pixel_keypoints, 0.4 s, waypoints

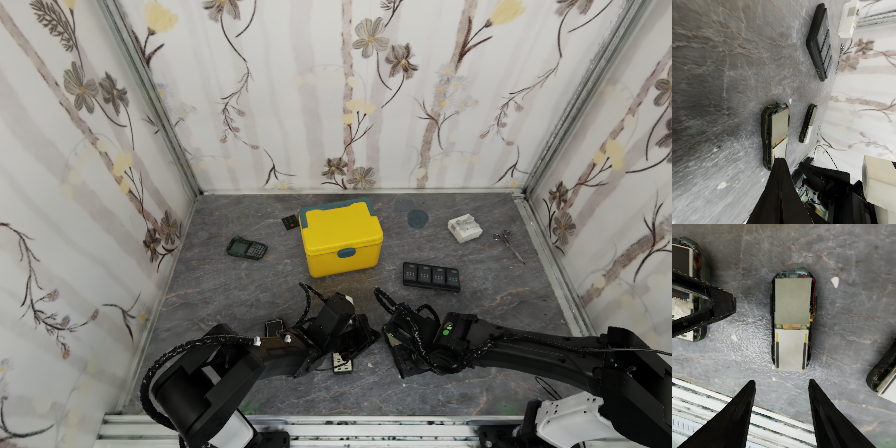R 170 316 819, -13 47 87, 95 -20 25, 54. L 98 271 858, 75 15 64, 55 -67 -49, 0. Camera 904, -2 -63 -78

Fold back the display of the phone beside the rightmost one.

R591695505564713510590699502 L502672506543665500538671501
